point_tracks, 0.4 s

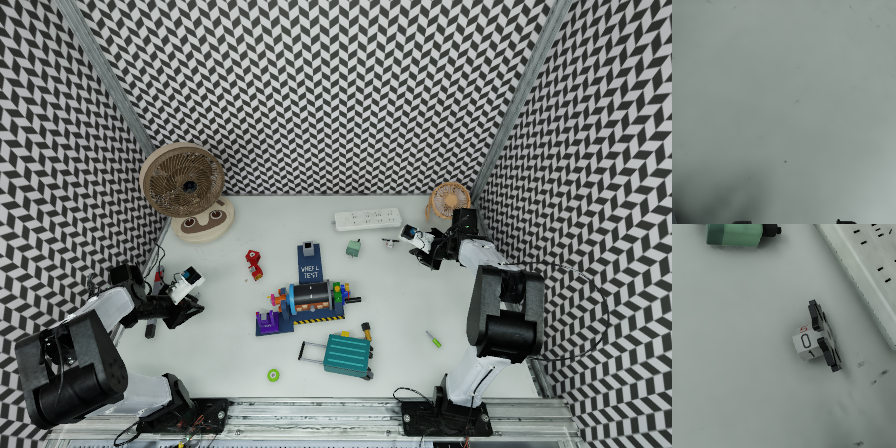R 232 73 925, -48 6 88, 40 -87 28, 22. L -387 225 861, 43 19 88, 71 53 -46, 31. Camera 871, -1 -64 -77
0: (445.9, 249.2, 0.820)
1: (411.6, 254.9, 0.919)
2: (416.4, 242.2, 0.930)
10: (155.1, 306.9, 0.755)
11: (200.7, 311.2, 0.849)
12: (191.6, 299.2, 0.873)

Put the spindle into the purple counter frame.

0: (444.4, 246.0, 0.857)
1: (409.8, 249.2, 0.954)
2: (412.8, 235.7, 0.959)
10: (136.2, 318.3, 0.750)
11: (183.4, 314.3, 0.853)
12: (171.7, 305.0, 0.871)
